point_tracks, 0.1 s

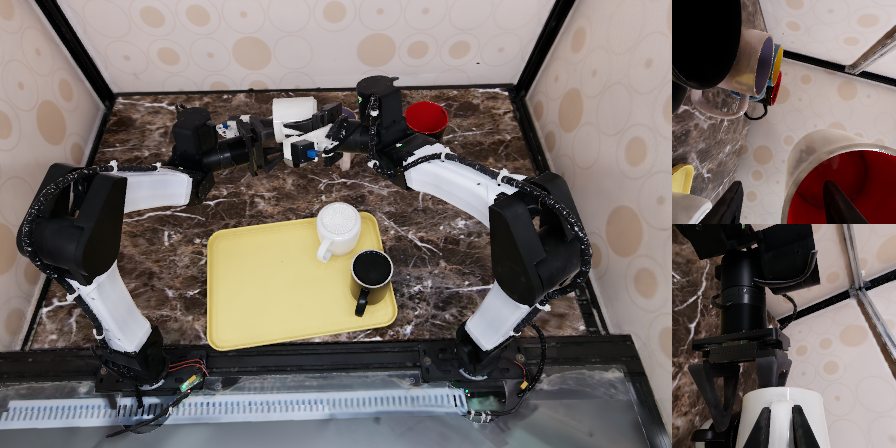R -81 -170 756, -91 -17 37, -4 -88 -48, 15. L -103 -175 847, 88 -32 35, 2 -72 -70, 53. Camera 821, -1 -51 -86
0: (352.8, 136.7, 0.712)
1: (292.5, 140.2, 0.764)
2: (290.8, 121.4, 0.748)
10: (228.6, 153.8, 0.805)
11: (284.2, 122.4, 0.821)
12: (286.7, 153.3, 0.873)

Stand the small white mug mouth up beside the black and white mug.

0: (352.8, 136.7, 0.712)
1: (292.2, 136.3, 0.761)
2: (291.2, 125.5, 0.751)
10: (228.7, 152.8, 0.806)
11: (283.4, 119.9, 0.822)
12: (286.5, 151.1, 0.874)
